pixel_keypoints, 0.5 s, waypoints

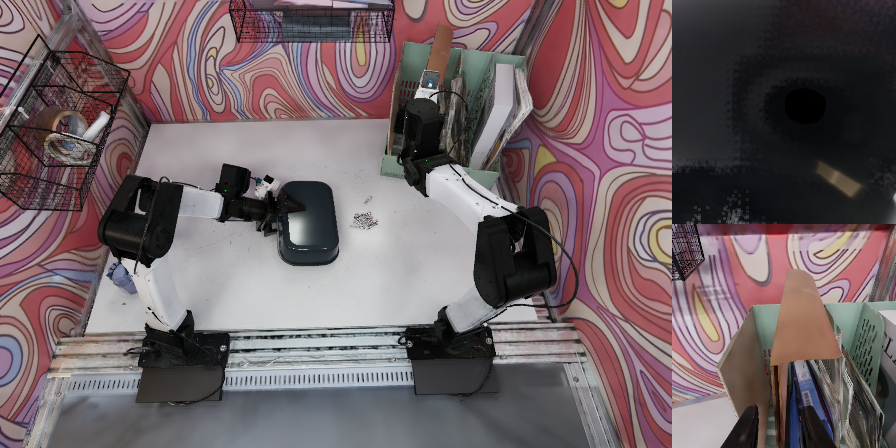R 197 -280 838, 21 -76 61, 98 20 -9, 28. L -113 -19 972, 89 16 43, 45 -53 -72, 91. Camera 882, -1 -51 -86

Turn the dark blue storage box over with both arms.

R579353519570305519593310519 L414478500467471497450507503
